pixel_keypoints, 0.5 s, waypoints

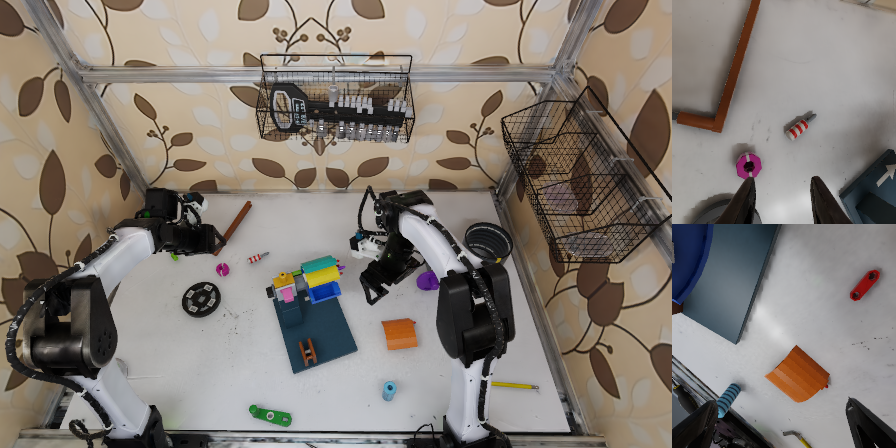R 110 150 869, -16 76 63, 68 -39 63, 91. L -306 48 961, 38 13 92, 92 -12 -37, 36. Camera 901, -2 -63 -78

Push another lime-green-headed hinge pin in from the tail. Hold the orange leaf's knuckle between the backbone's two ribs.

R562559532534628541578606503 L339527541369530557347544532
